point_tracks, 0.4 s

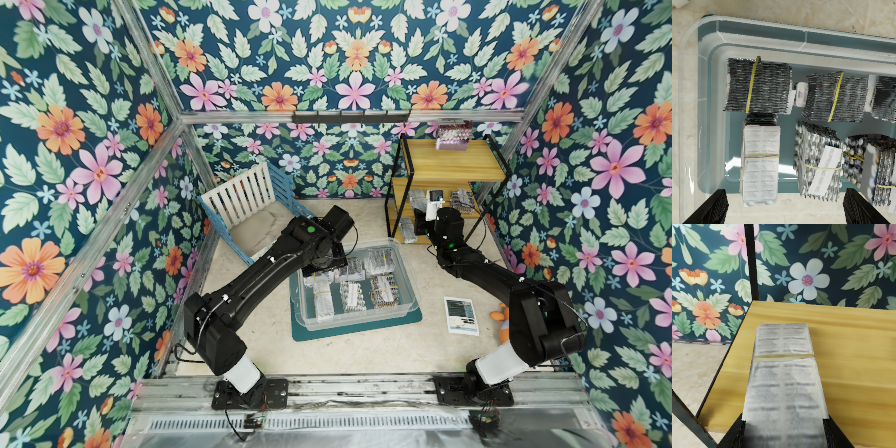R 286 -42 901, -8 -56 83, 100 -7 4, 42. L -31 115 773, 5 35 93, 97 -26 5, 73. Camera 885, 0 -63 -77
0: (436.8, 232.3, 0.802)
1: (413.5, 211.8, 0.900)
2: (432.2, 210.4, 0.903)
10: (320.5, 254.0, 0.661)
11: (340.8, 260.3, 0.775)
12: (308.9, 269.0, 0.771)

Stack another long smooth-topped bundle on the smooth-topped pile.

0: (440.9, 247.9, 0.753)
1: (418.0, 224.6, 0.853)
2: (433.2, 222.4, 0.852)
10: (320.5, 246.3, 0.645)
11: (343.0, 251.8, 0.759)
12: (311.8, 264.5, 0.756)
